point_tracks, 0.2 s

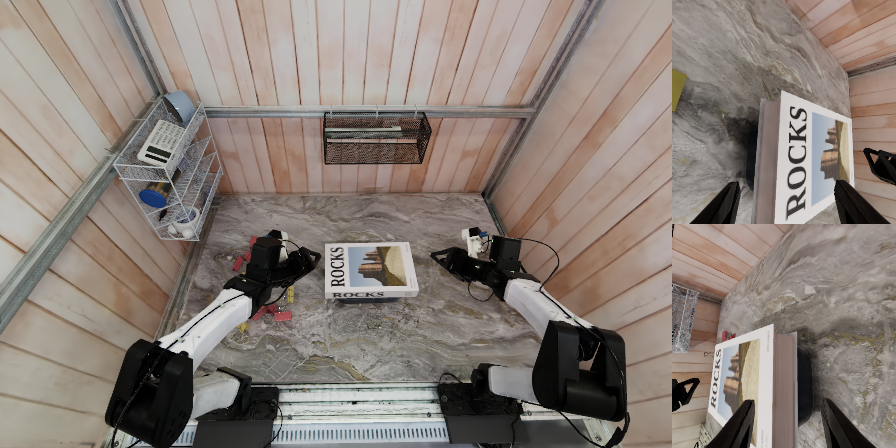R 303 103 864, -60 -15 78, 66 45 60, 47. L -77 109 838, 56 -14 82, 67 -51 -54, 66. Camera 883, 0 -63 -78
0: (479.3, 270.3, 0.770)
1: (433.8, 254.7, 0.844)
2: (444.2, 263.3, 0.884)
10: (278.8, 273.8, 0.740)
11: (318.7, 255.4, 0.814)
12: (300.0, 268.7, 0.861)

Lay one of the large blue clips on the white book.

0: (496.6, 269.8, 0.763)
1: (449.0, 255.5, 0.839)
2: (459.5, 264.1, 0.878)
10: (257.9, 270.1, 0.715)
11: (294.9, 257.6, 0.816)
12: (272.8, 275.1, 0.838)
